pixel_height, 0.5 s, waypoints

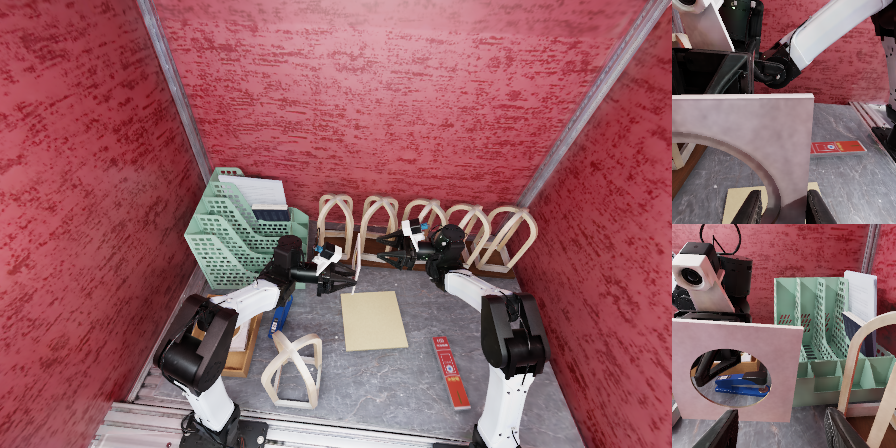R 151 625 509, -100 -1 8, 8 0 100, 50. L 62 644 418, 100 7 -6, -6 -6 -100, 25. Camera 872, 2 72 69, 100 -3 0

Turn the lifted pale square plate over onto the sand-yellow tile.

R382248247500500500501 L356273245505502490475
